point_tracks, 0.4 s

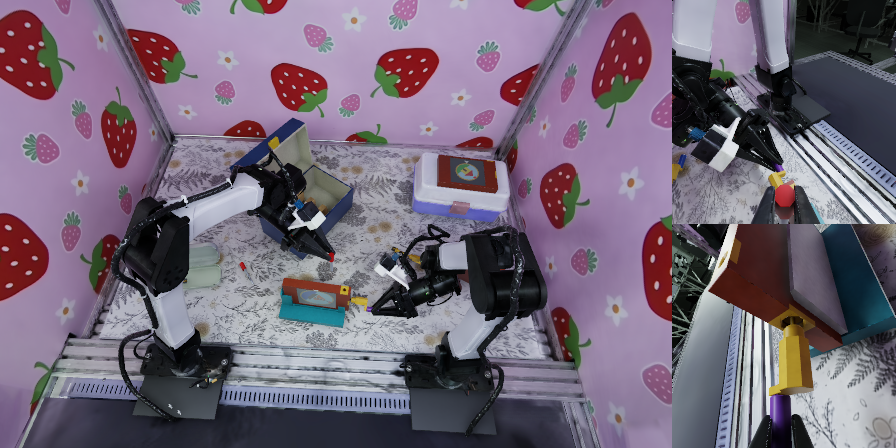R 98 205 877, -89 42 18, 11 -19 98, 12. L -18 62 782, 78 62 -10, -59 66 -45, 11. Camera 911, 1 -56 -83
0: (423.5, 290.1, 0.855)
1: (377.0, 312.4, 0.861)
2: (377.0, 306.8, 0.892)
10: (285.0, 218.4, 0.794)
11: (323.2, 258.3, 0.774)
12: (332.0, 248.1, 0.789)

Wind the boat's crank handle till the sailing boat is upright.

0: (423.5, 290.1, 0.856)
1: (377.0, 312.1, 0.863)
2: (376.9, 307.0, 0.891)
10: (301.8, 226.2, 0.790)
11: (337.8, 268.6, 0.768)
12: (344.2, 262.4, 0.776)
